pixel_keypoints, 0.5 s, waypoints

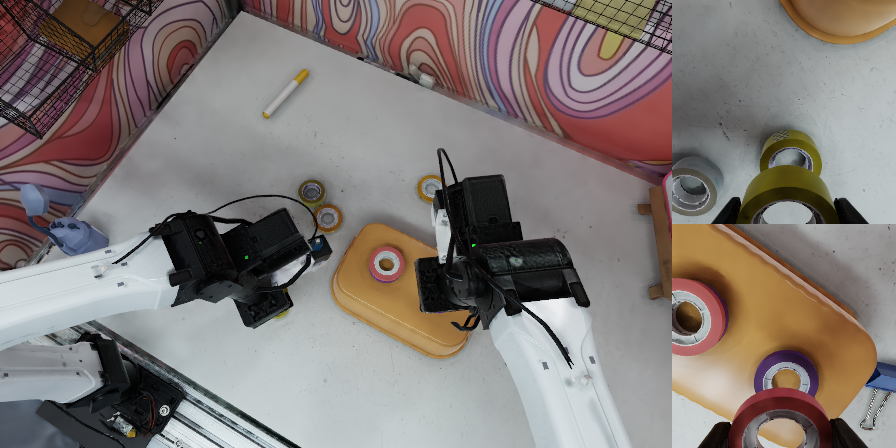R 150 83 612, -1 17 99, 99 -10 3, 52. L -99 104 677, 16 29 94, 46 82 -33, 46. Camera 742, -1 -37 -93

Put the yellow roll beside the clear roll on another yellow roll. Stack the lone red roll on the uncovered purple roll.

R634584500584593500631586500 L410596542447634538432588532
